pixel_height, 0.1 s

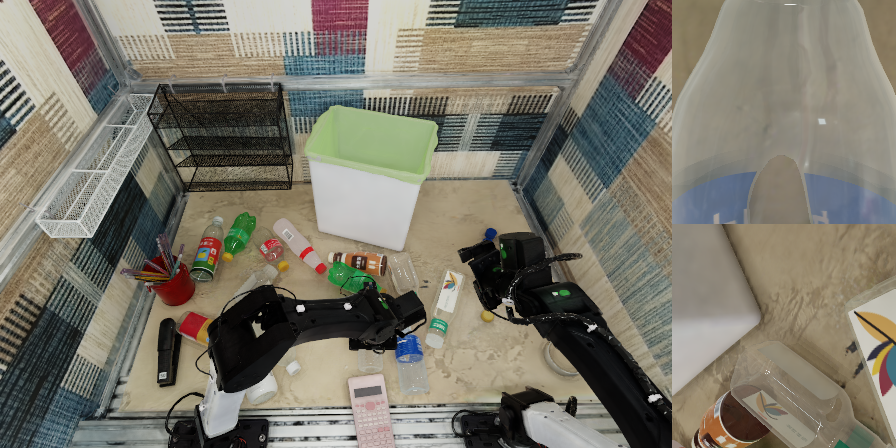R 287 674 411, -16 70 69, 44 68 -59, 87. L 68 836 322, 0 97 26, 100 0 1, 58. Camera 868, -1 78 63, 100 2 0

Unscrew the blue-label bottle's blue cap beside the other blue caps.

R471269195500500500501 L369336055499501502493
